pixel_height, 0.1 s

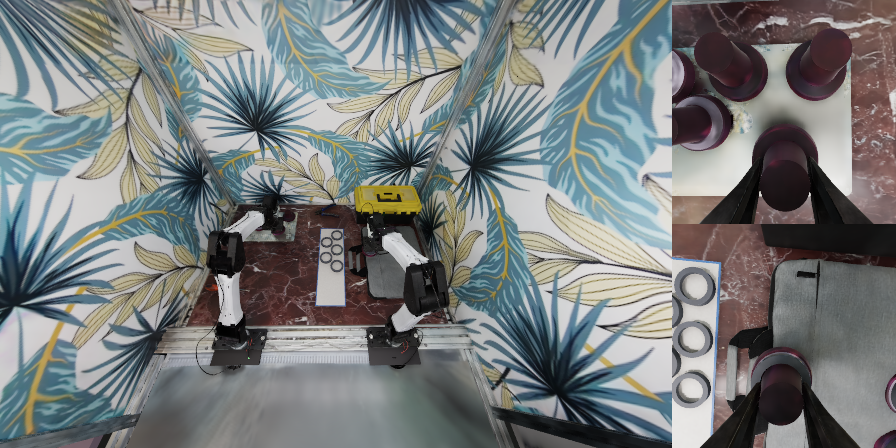R 183 786 481, -1 93 38, 100 -2 8, 40. L -307 827 626, -2 91 41, 100 2 0, 44. Camera 888, 1 79 62, 100 -2 0

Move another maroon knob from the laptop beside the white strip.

R377242106502498503460 L279227083507498499456
